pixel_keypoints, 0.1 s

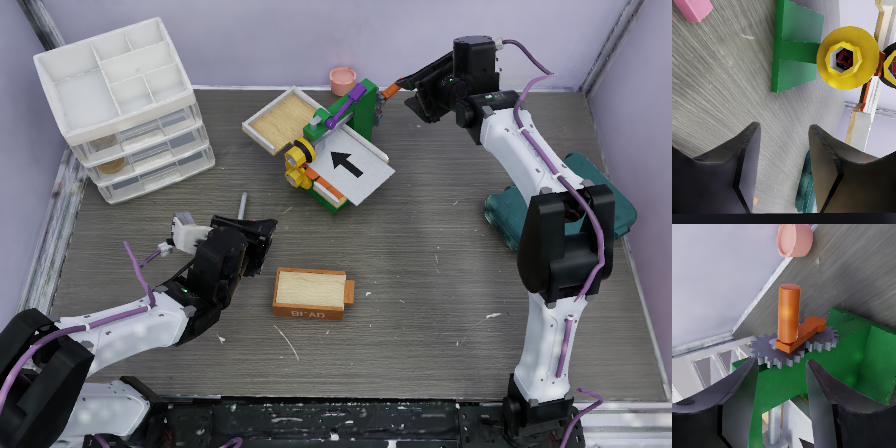R 133 -246 1026, -30 -41 86, 46 73 51, 36. L -125 14 988, 13 -54 83, 29 -78 -55, 36. Camera 980, 0 -49 -87

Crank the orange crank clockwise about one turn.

R599320525565277522577319524 L413573500434495502427528499
